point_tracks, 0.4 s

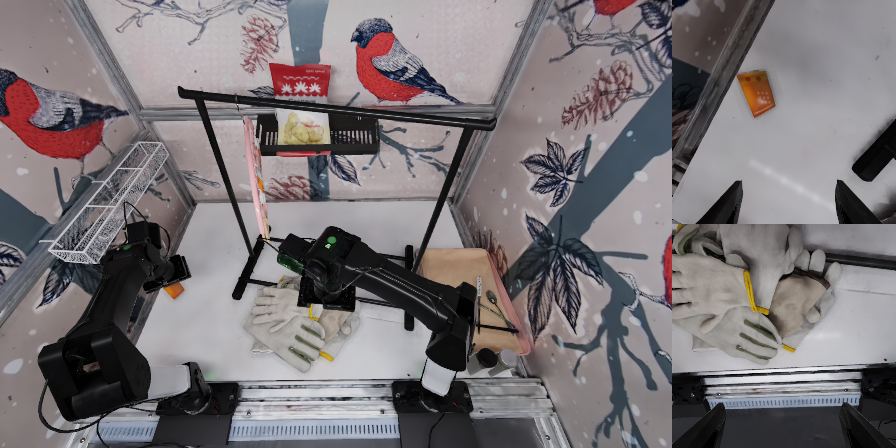R -21 194 672, -3 60 80, 100 8 -2, 81. L -469 157 806, -19 36 91, 88 -35 32, 64. Camera 873, -1 -65 -76
0: (327.6, 283.0, 0.576)
1: (306.3, 302.4, 0.673)
2: (347.9, 306.0, 0.671)
10: (157.5, 269.5, 0.696)
11: (188.9, 272.5, 0.819)
12: (158.1, 284.5, 0.792)

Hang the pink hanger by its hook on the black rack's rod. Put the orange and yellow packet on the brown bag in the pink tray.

0: (327.5, 283.1, 0.576)
1: (306.0, 302.5, 0.673)
2: (348.2, 306.1, 0.671)
10: (158.5, 275.1, 0.780)
11: (179.8, 272.9, 0.907)
12: (152.4, 292.8, 0.862)
